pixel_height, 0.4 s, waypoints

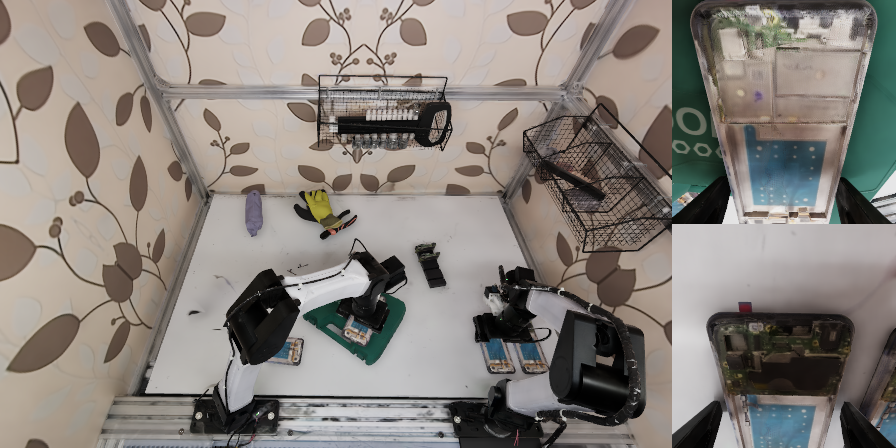R 423 885 323, -2 100 -2, 100 2 -1, 82. L 62 827 347, -1 100 -2, 89 0 -45, 73. Camera 899, 0 77 63, 100 1 0

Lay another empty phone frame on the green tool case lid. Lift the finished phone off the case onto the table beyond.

R494338014500499500499 L362321068502500501496
